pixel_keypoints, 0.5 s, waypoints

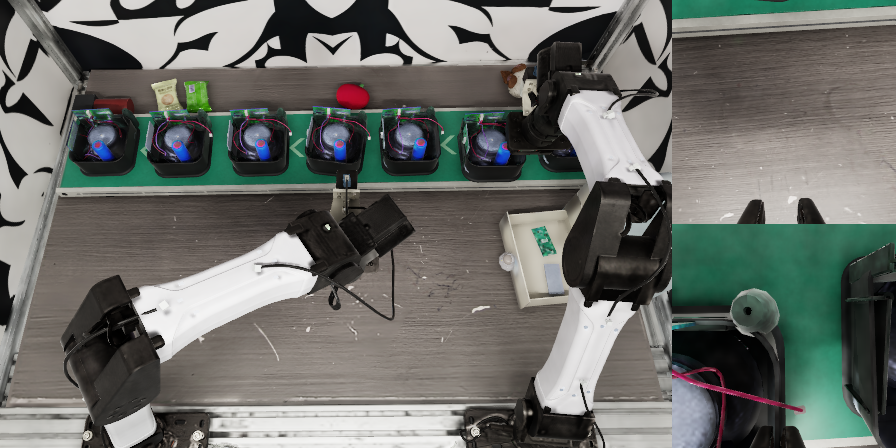R 346 -145 921, 7 14 99, 100 0 -7, 3. L 15 30 812, 4 -8 100, 100 4 -3, 16. Camera 881, -2 -41 -91

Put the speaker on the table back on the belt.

R707338512677364511687364512 L508543500521528500496527500
